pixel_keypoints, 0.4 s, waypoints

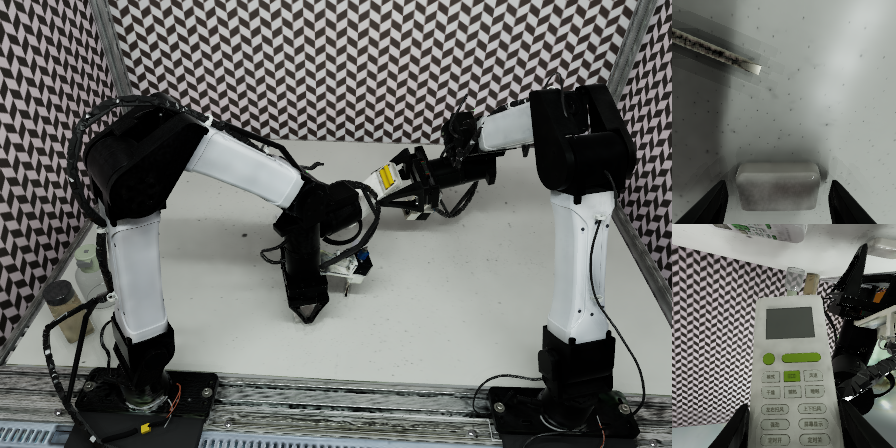R 82 -64 904, -97 24 -1, 20 79 -58, 54. L -54 137 888, -1 77 64, 22 63 -75, 66. Camera 707, 0 -75 -66

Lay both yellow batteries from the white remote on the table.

R610423500544437487548456513 L467538496474643494464585499
